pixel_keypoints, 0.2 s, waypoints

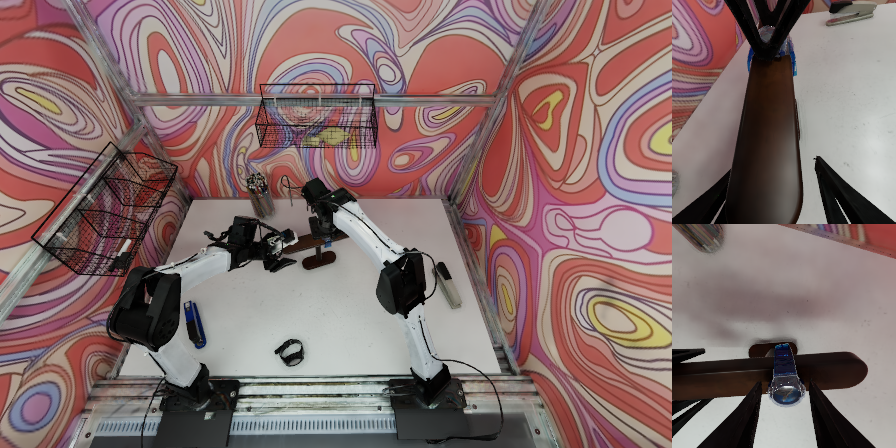R -33 27 911, -9 30 95, 97 -20 15, 47. L -152 93 930, 70 10 71, 32 85 -43, 69. Camera 899, 0 -63 -78

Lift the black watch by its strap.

R498492467483513468500509471 L420534468458556468450516471
